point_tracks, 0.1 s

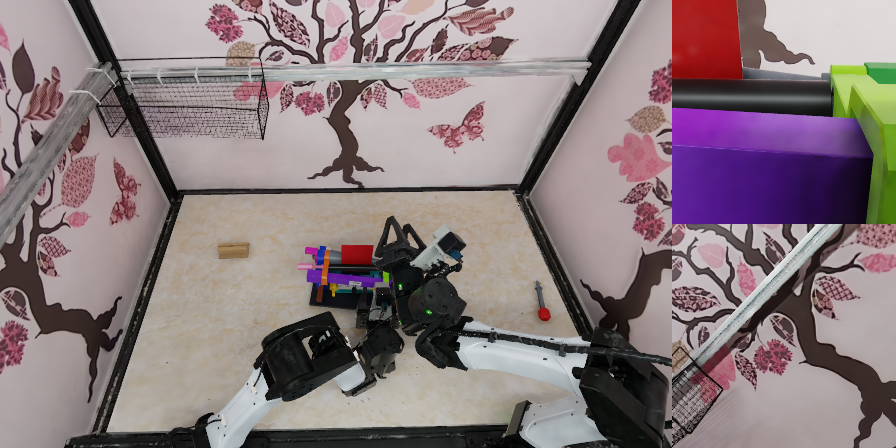R 124 7 729, -7 -88 47, 71 29 65, 47. L 98 160 914, 1 -77 64, 100 1 1, 47. Camera 894, 0 -64 -77
0: (409.4, 286.7, 0.673)
1: (389.0, 222.6, 0.708)
2: (409.6, 232.2, 0.751)
10: (379.6, 336.6, 0.837)
11: (390.0, 289.5, 0.914)
12: (362.5, 289.2, 0.914)

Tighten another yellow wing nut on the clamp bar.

0: (409.4, 286.8, 0.673)
1: (389.0, 222.7, 0.708)
2: (409.5, 232.3, 0.751)
10: (379.8, 336.6, 0.838)
11: (390.0, 289.8, 0.916)
12: (363.0, 289.3, 0.915)
